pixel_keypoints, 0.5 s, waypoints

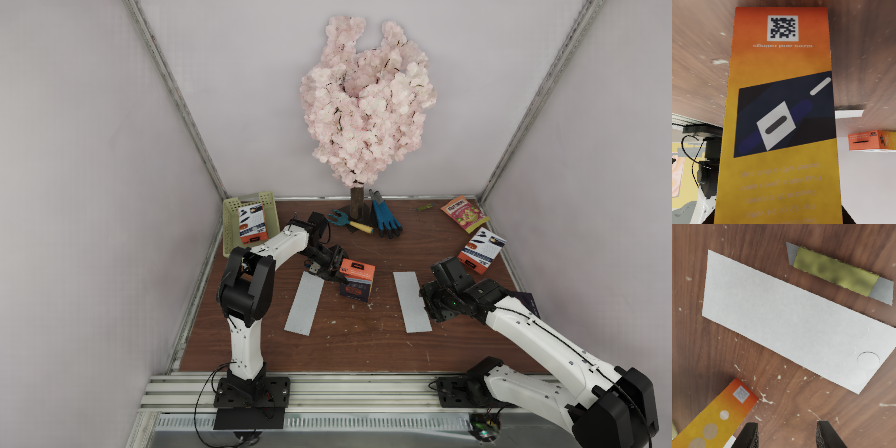R 263 228 799, -17 30 94, 32 92 -23, 35. L 37 162 871, 73 59 35, 30 -74 61, 50. Camera 887, -2 -64 -77

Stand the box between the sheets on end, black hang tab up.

R610611500586605498592628498 L483546499515556511506598483
